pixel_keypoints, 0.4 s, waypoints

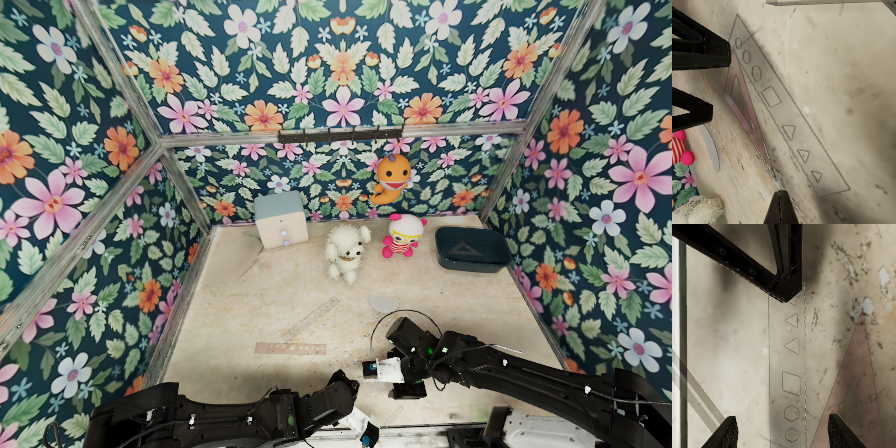R 137 394 679, -37 66 66, -5 -72 69, 54. L 48 407 685, 59 10 80, -43 88 20, 0. Camera 824, -3 -69 -73

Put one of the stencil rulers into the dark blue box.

R577715541554758542549715532 L492778530518752526521743526
